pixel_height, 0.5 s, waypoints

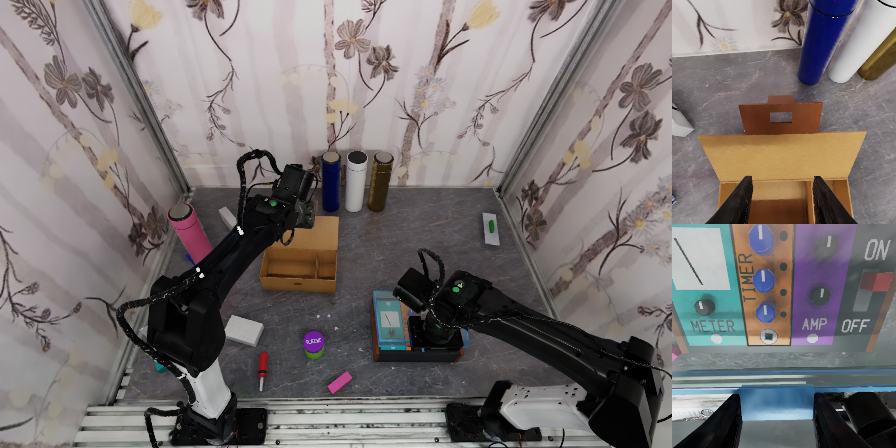R 214 751 254, 2 100 0, 100 -2 0, 50. L -89 663 567, 5 74 67, 100 0 -8, 45. Camera 882, 1 78 62, 100 -1 0

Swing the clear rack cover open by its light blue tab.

R429304208519501501494 L298213219500500500499
